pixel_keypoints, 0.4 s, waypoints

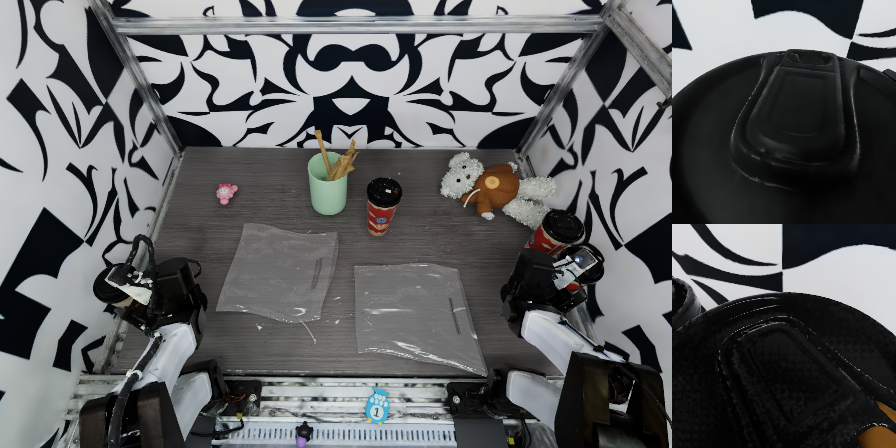R 528 120 799, 87 -14 48, 40 76 -51, 77. L -457 156 779, -91 -5 41, 28 -80 53, 77. Camera 854, 0 -54 -84

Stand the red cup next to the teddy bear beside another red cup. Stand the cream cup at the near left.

R697596500711549504746608496 L336614500311572503282638496
